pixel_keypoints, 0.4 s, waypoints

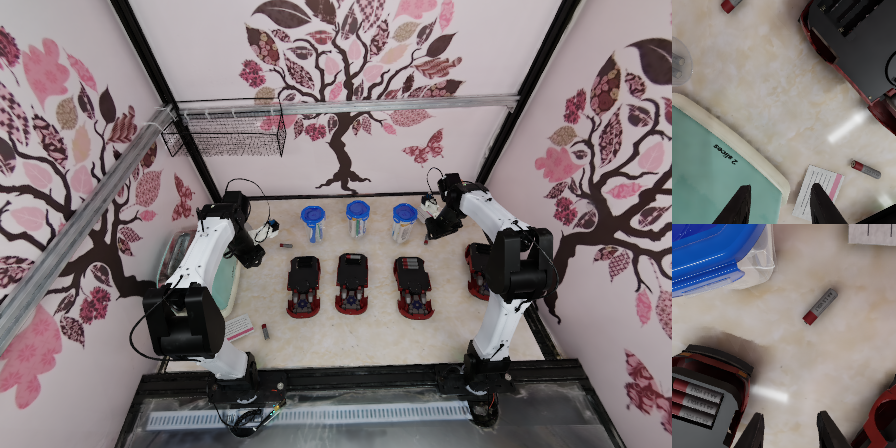R 335 37 919, -3 48 88, 94 -30 20, 34. L -250 105 815, 2 51 86, 73 58 -36, 39. Camera 860, -3 -65 -76

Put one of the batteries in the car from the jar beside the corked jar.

R605494601585510604602517585 L405525500423560502413544498
